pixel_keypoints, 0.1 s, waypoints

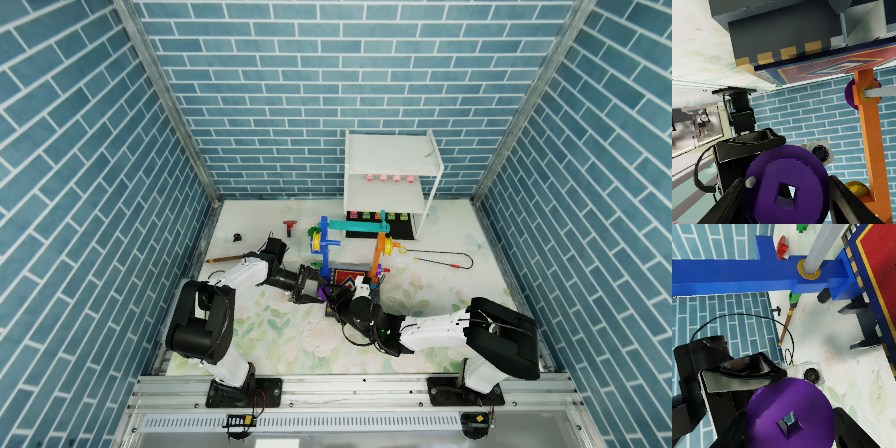R -26 204 816, -67 -34 67, 22 76 61, 57. L -40 200 819, 92 34 20, 21 -84 50, 57. Camera 892, 0 -63 -78

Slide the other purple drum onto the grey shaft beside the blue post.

R520638498488589493495616504 L448582501487591488485609513
